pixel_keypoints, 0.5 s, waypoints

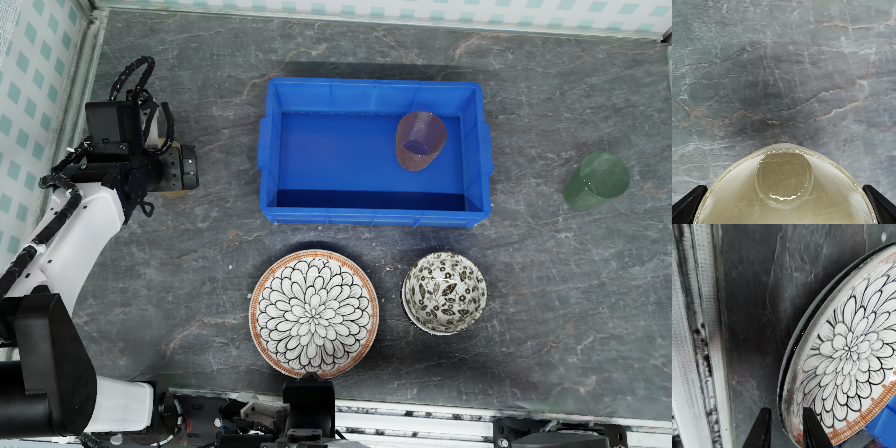R -36 238 747, -1 -22 97, -1 -97 -22, 20. L -285 -100 832, -3 -23 97, 100 -4 3, 92. Camera 846, 1 -29 -96

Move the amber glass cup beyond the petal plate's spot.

R470815503475755502476723504 L306430513365416513295420512
